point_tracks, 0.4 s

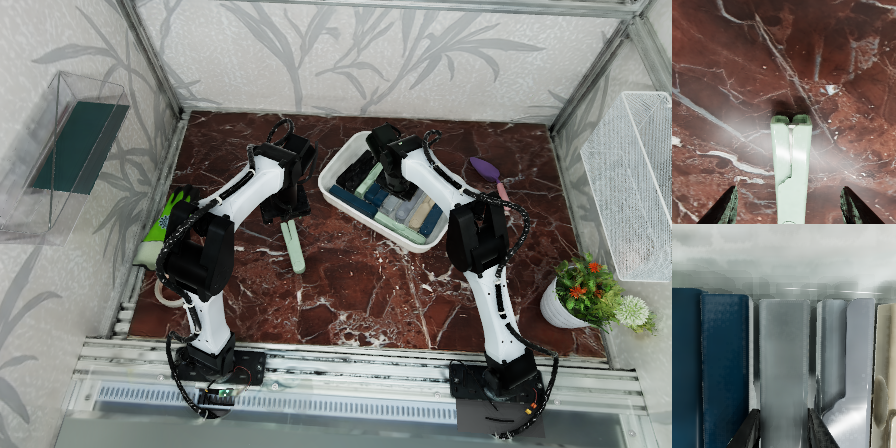R 171 -88 1083, 18 22 96, 82 50 -27, 25. L -121 -16 986, -6 40 91, 96 -23 17, 63. Camera 950, 1 -47 -88
0: (398.4, 176.2, 0.968)
1: (392.6, 186.9, 1.089)
2: (407.3, 195.1, 1.077)
10: (283.4, 194.3, 0.877)
11: (302.8, 213.7, 0.993)
12: (269.2, 221.4, 0.979)

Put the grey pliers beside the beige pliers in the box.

0: (403.3, 179.0, 0.968)
1: (398.3, 190.6, 1.087)
2: (409.4, 196.8, 1.078)
10: (283.4, 194.5, 0.877)
11: (302.9, 213.9, 0.993)
12: (269.3, 221.7, 0.979)
